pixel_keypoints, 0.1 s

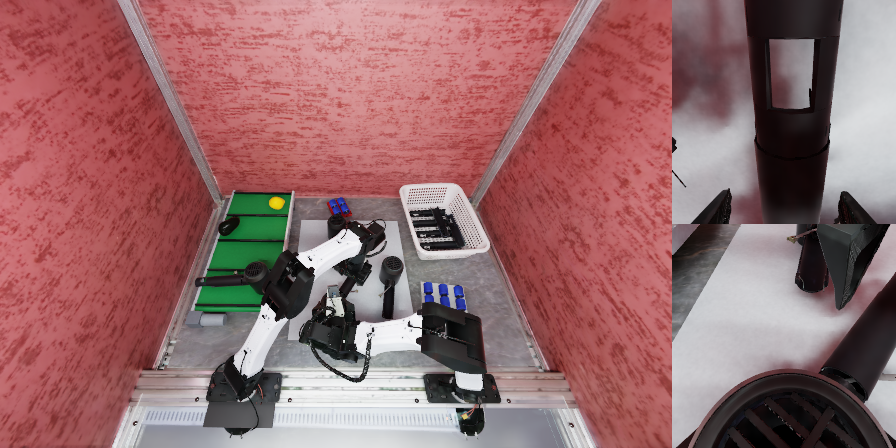R -12 255 861, -11 -34 93, 99 -9 8, 73. L 51 183 924, -6 61 79, 84 46 -29, 57. Camera 893, 1 -63 -78

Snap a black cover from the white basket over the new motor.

R501657492480621492515615494 L516553505527592494504573506
